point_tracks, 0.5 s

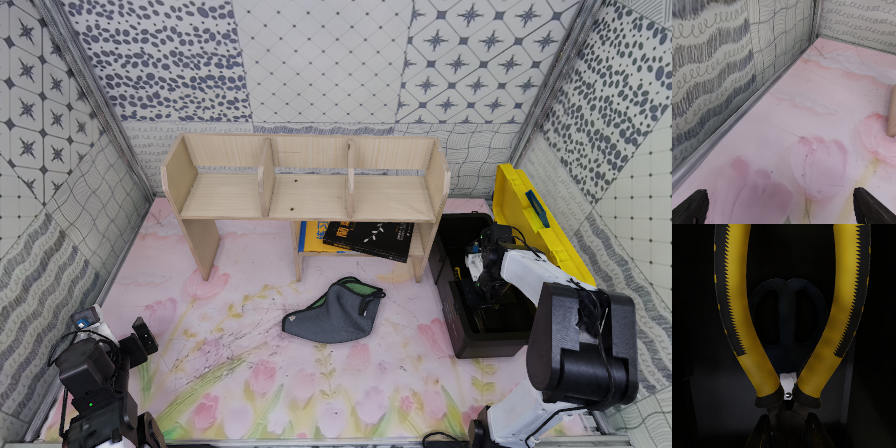R 344 191 844, 12 53 84, 99 -12 -6, 19. L -449 223 714, -45 -34 83, 87 -35 33, 88. Camera 799, 1 -68 -73
0: (491.6, 284.3, 0.743)
1: (470.6, 304.3, 0.845)
2: (486.9, 302.6, 0.842)
10: (110.8, 373.8, 0.615)
11: (143.8, 321.4, 0.732)
12: (86.1, 345.7, 0.696)

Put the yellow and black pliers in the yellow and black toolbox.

0: (490.0, 286.7, 0.762)
1: (465.6, 306.1, 0.865)
2: (490.1, 303.2, 0.862)
